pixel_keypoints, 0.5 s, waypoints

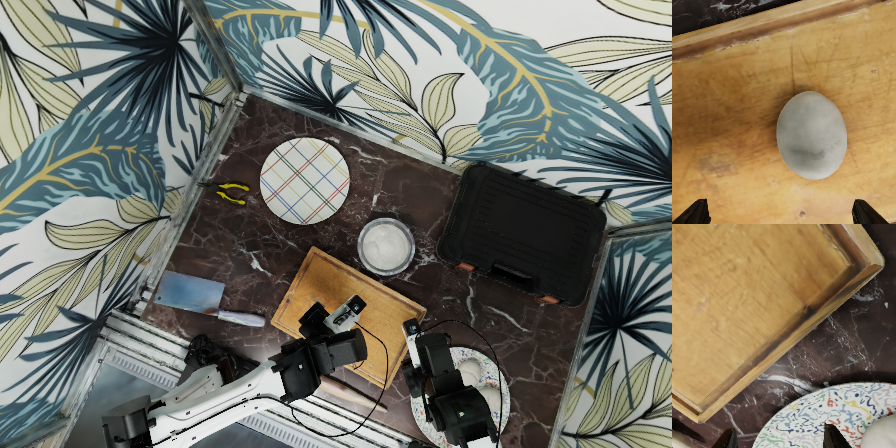R 189 315 760, -4 8 100, 94 -34 6, 43. L -5 231 781, 22 -10 97, 72 69 -10, 79. Camera 909, 0 -15 -99

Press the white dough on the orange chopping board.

R594729503571703504584694502 L453656488488648489455602490
